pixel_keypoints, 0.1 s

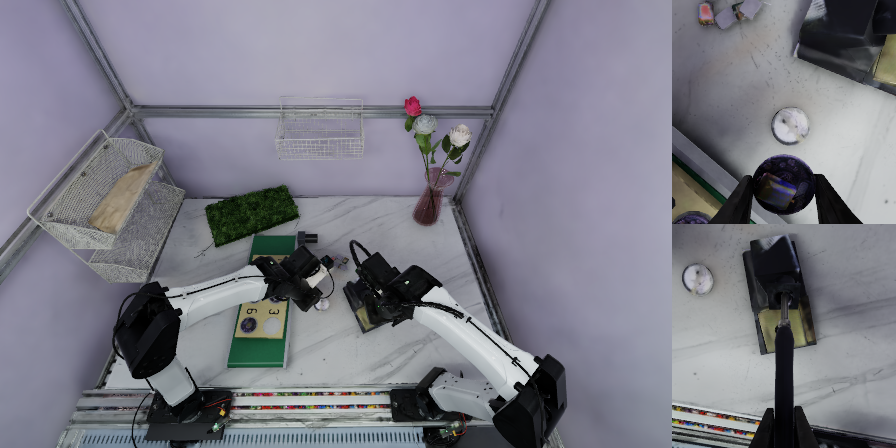R 117 225 767, -4 42 91, 98 -16 13, 13. L -72 206 868, 28 38 88, 67 58 -47, 43. Camera 897, 0 -63 -77

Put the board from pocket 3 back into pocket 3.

R553616514540630513547628511 L445602463469623470458604466
